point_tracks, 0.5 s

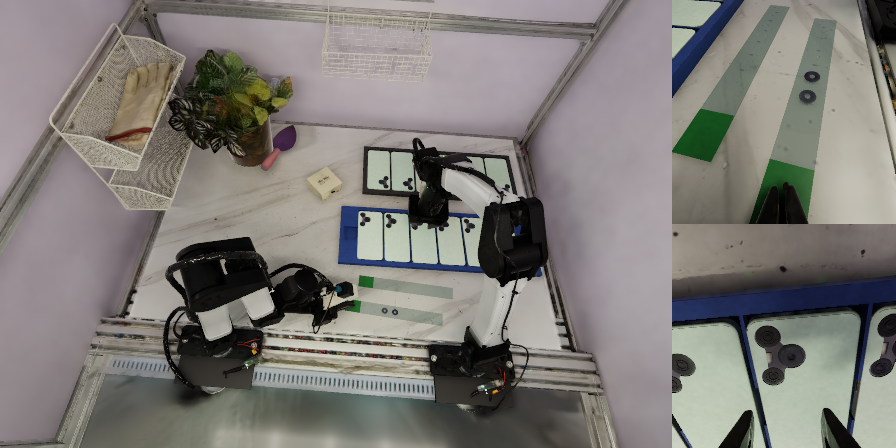R 238 0 1000, -3 50 86, 99 14 -5, 40. L 34 209 924, 85 17 49, 11 87 -48, 3. Camera 919, 2 -49 -87
0: (432.1, 199.9, 0.897)
1: (410.4, 222.5, 1.002)
2: (431.7, 225.4, 0.999)
10: (307.8, 301.8, 0.864)
11: (349.7, 308.9, 0.918)
12: (348.6, 300.4, 0.929)

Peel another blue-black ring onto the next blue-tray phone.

0: (425.1, 228.8, 0.841)
1: (406.8, 249.8, 0.946)
2: (421.6, 252.0, 0.944)
10: (307.4, 302.0, 0.866)
11: (348.6, 309.9, 0.921)
12: (347.5, 301.0, 0.933)
